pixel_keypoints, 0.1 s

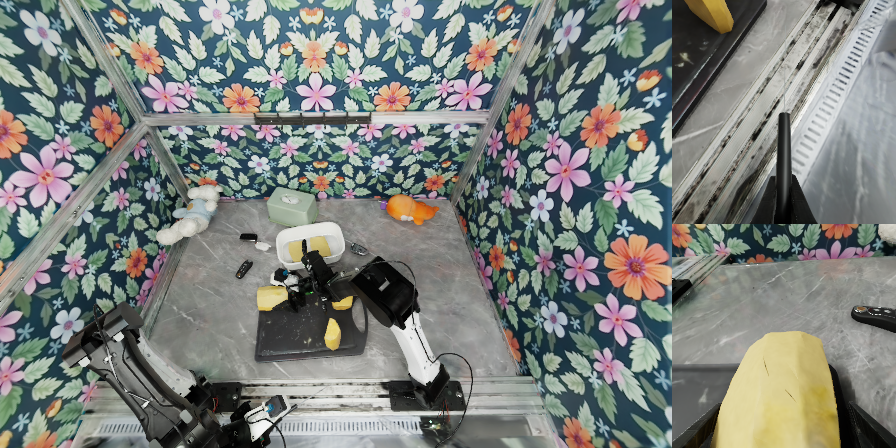R -194 237 904, -91 35 22, -11 -72 68, 85. L -143 463 652, 57 22 79, 51 66 -55, 9. Camera 889, -1 -63 -78

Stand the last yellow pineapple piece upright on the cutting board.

R474593499442630501442591495 L396821500442798504439784497
